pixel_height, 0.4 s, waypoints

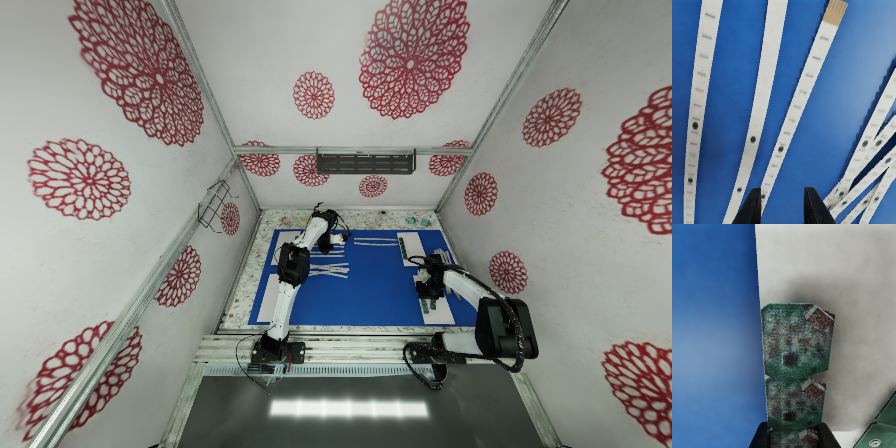R 391 856 306, 0 100 1, 100 0 -5, 23. L -58 825 525, -2 100 -2, 29 -1 -96, 24. Camera 881, 0 76 65, 100 0 0

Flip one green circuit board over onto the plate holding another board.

R423296025500500500495 L325249068503534498499
